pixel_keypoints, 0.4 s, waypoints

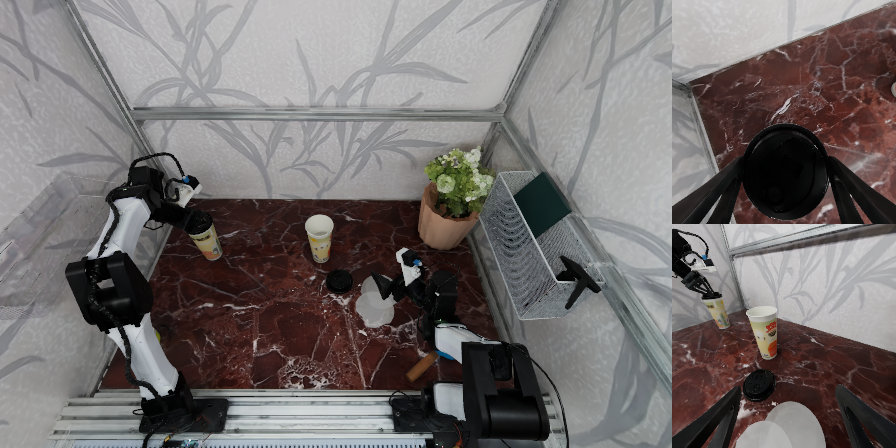R 144 117 851, -60 -50 62, 80 -46 40, 94. L -431 -16 935, 24 15 96, 90 32 -28, 81. Camera 894, 0 -64 -77

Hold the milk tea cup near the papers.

R584604500537577502565548498 L331480499375500497347483501
